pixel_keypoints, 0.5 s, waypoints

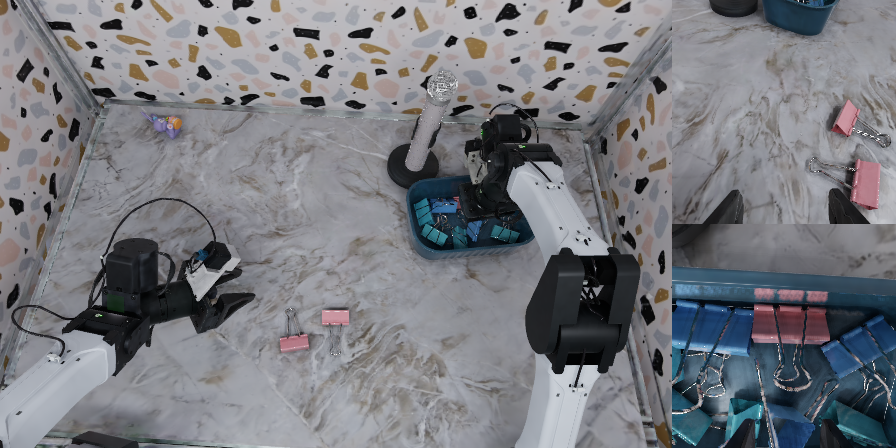R 277 -26 933, 3 27 96, 99 -17 2, 35. L -158 103 795, 76 -11 64, 51 72 -48, 50. Camera 873, 2 -46 -89

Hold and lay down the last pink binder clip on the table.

R664444488630466492654463493 L335615500415617500397568500
